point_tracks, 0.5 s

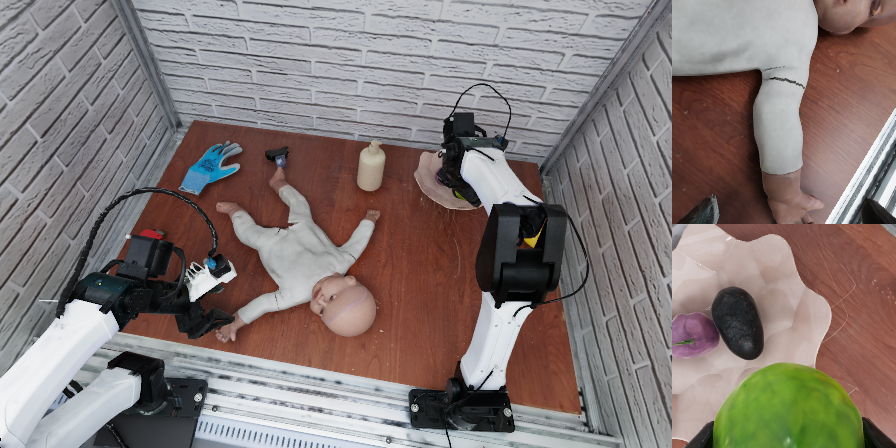R 324 -92 914, 43 15 89, 61 68 -41, 67. L -232 163 763, 58 26 77, 46 67 -58, 73. Camera 846, 2 -56 -83
0: (462.7, 172.5, 0.807)
1: (455.6, 174.8, 0.932)
2: (482.9, 197.6, 0.896)
10: (166.7, 298.0, 0.670)
11: (228.6, 323.0, 0.736)
12: (215.3, 286.5, 0.790)

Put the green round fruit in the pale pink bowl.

0: (439.4, 160.9, 0.864)
1: (438.4, 167.1, 0.987)
2: (461.2, 186.1, 0.950)
10: (166.7, 297.9, 0.671)
11: (228.5, 322.9, 0.736)
12: (215.4, 286.5, 0.790)
